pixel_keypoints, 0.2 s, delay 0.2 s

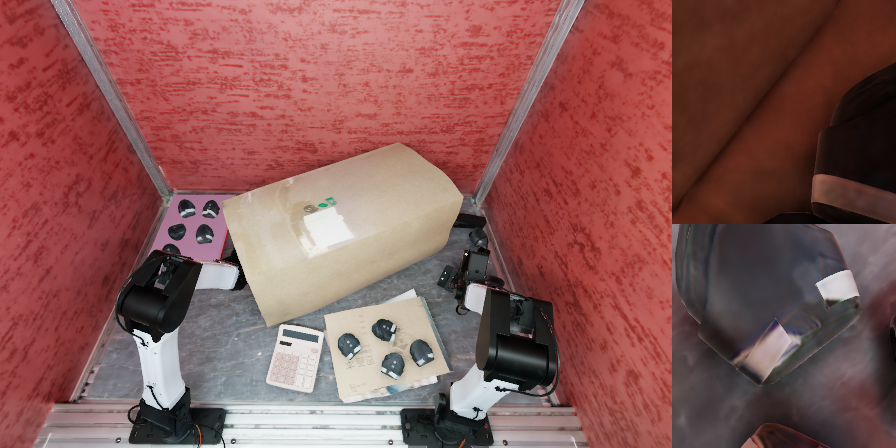R 380 178 964, 33 8 94, 85 41 -33, 90. L -166 89 1024, 42 -13 90, 85 41 -34, 65. Camera 878, 1 -64 -77

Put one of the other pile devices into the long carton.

R630598505608578506648605504 L423556498459551497436532500
